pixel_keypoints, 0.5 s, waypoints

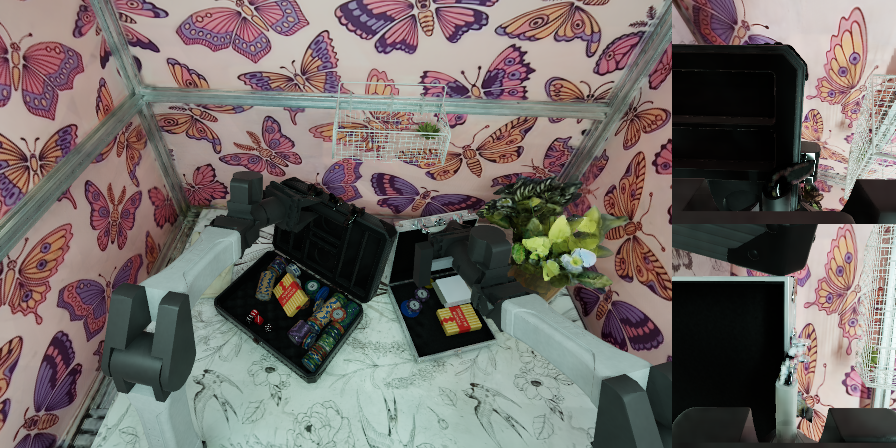R 269 6 807, -24 -48 84, -5 -86 -51, 12. L -48 -38 831, 56 -28 78, 23 -85 -47, 36. Camera 822, 2 -69 -72

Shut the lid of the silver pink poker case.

R647549500614511496616500504 L447497509483459508478494511
